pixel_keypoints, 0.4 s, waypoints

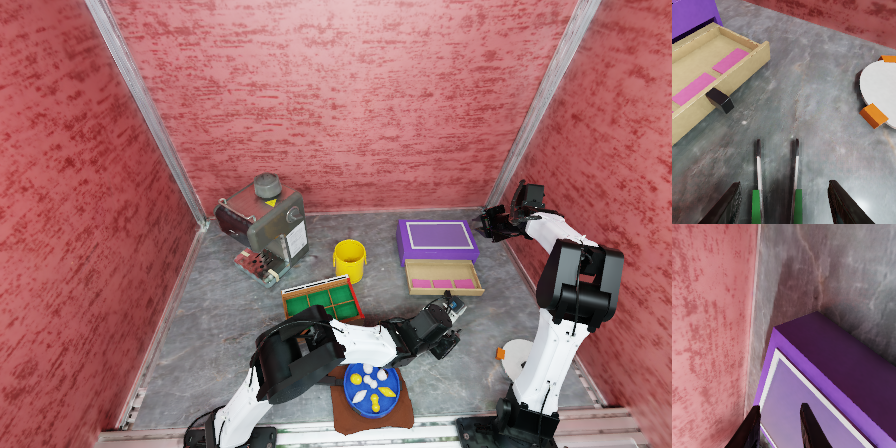R 460 0 928, -25 3 97, 28 96 4, 23. L 290 273 755, 71 6 70, 54 58 -61, 55. Camera 803, -2 -70 -71

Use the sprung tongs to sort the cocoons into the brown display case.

R671498501639489501643512501 L587669514620674514596637518
